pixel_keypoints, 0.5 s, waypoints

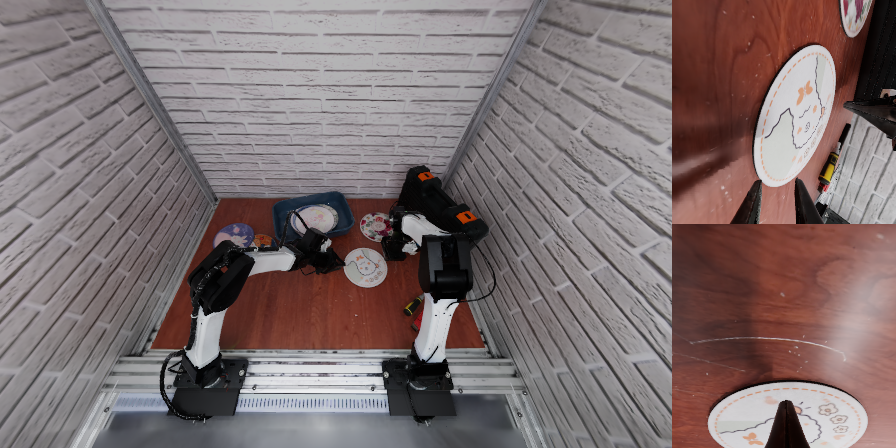R 211 143 872, -11 64 76, 17 76 -62, 0. L 18 164 844, 75 31 58, 64 -57 -52, 25. Camera 804, 1 -63 -78

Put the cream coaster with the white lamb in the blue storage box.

R560531512549552510551558510 L479555519508560514499570520
